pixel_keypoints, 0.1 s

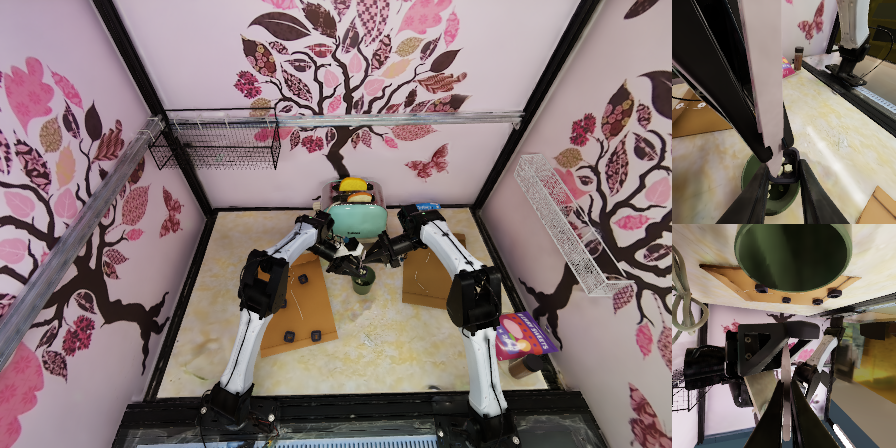R 91 105 858, -91 39 15, 24 78 -57, 9. L 71 144 896, 85 53 6, -39 70 -61, 30. Camera 907, 0 -65 -76

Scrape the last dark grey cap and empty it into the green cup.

R566531506528550501530558506 L490539502520575507524561499
